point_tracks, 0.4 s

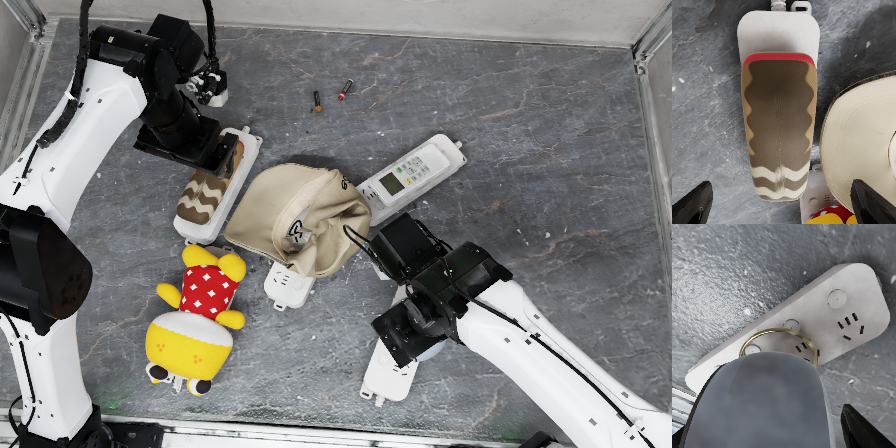R 117 143 744, 0 35 94, 84 -51 19, 83. L -209 -95 812, 10 38 92, 92 32 -22, 94. Camera 841, 0 -34 -94
0: (434.6, 309.4, 0.632)
1: (389.4, 347.3, 0.735)
2: (449.2, 306.8, 0.754)
10: (168.8, 117.0, 0.702)
11: (231.9, 172.3, 0.800)
12: (167.3, 150.7, 0.825)

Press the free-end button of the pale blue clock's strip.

0: (434.6, 309.5, 0.632)
1: (395.0, 343.7, 0.736)
2: (444.0, 310.5, 0.753)
10: (168.6, 117.1, 0.702)
11: (231.8, 172.3, 0.800)
12: (167.1, 150.6, 0.825)
